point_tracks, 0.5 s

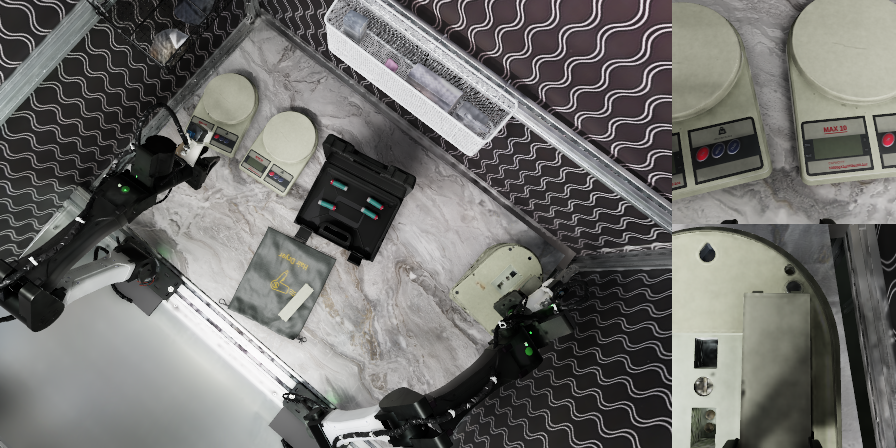R 447 185 969, 39 -25 89, 68 73 -10, 28. L -309 -167 973, 44 -45 78, 78 62 -8, 35. Camera 1096, 0 -13 -99
0: (520.2, 322.7, 0.863)
1: (512.2, 292.4, 0.972)
2: (526.4, 307.1, 0.967)
10: (172.3, 172.9, 0.880)
11: (218.0, 162.5, 0.971)
12: (201.2, 149.0, 0.976)

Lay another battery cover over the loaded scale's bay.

0: (518.6, 320.4, 0.884)
1: (510.9, 292.1, 0.993)
2: (523.5, 305.0, 0.989)
10: (172.3, 172.8, 0.880)
11: (218.1, 162.5, 0.971)
12: (201.1, 148.8, 0.975)
